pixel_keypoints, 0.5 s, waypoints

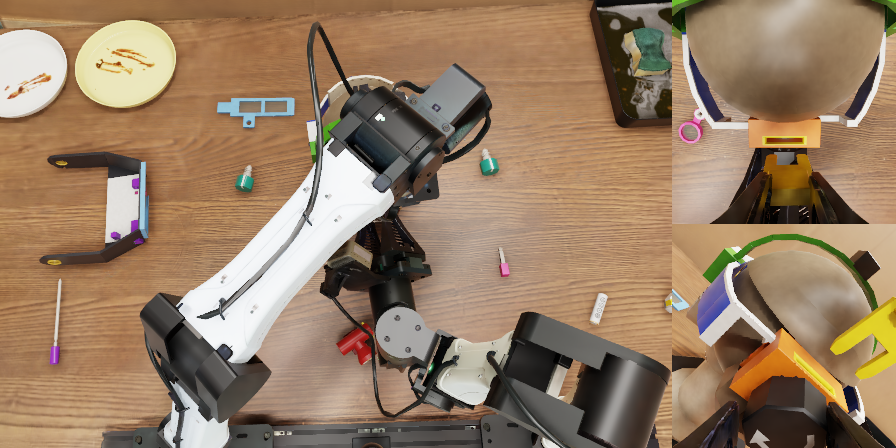R 58 -6 776, -12 -94 33, 67 -33 -67, 41. L 59 -50 699, -1 3 100, 99 -13 1, 19. Camera 888, -3 -33 -94

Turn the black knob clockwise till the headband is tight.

R556622501529502494554485506 L558423500555438500540441500
